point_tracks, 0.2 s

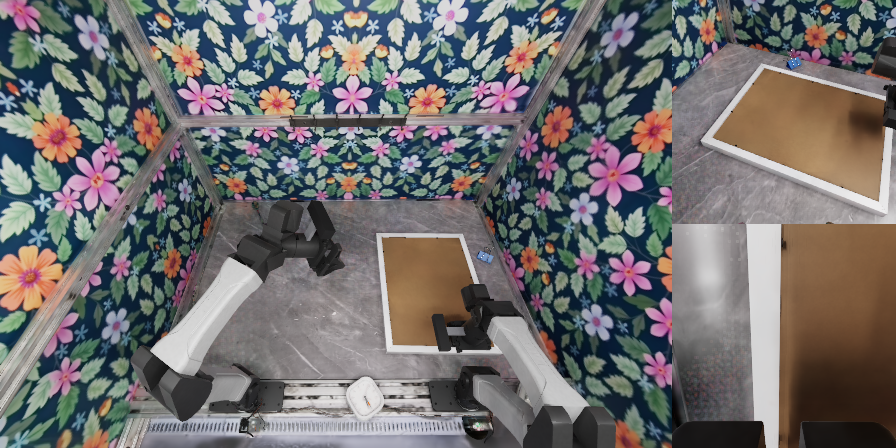R 408 351 807, 2 61 79, 0 -79 62, 0. L 0 86 712, 82 6 57, 36 71 -60, 58. Camera 903, -1 -63 -78
0: (492.0, 330.7, 0.712)
1: (475.6, 346.9, 0.800)
2: (473.5, 339.7, 0.813)
10: (294.2, 257.6, 0.644)
11: (341.7, 269.4, 0.689)
12: (330.8, 245.7, 0.735)

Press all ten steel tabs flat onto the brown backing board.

0: (490.1, 330.5, 0.721)
1: (474.2, 349.5, 0.803)
2: (472.0, 342.5, 0.817)
10: (294.2, 257.6, 0.644)
11: (341.7, 269.4, 0.689)
12: (330.8, 245.8, 0.735)
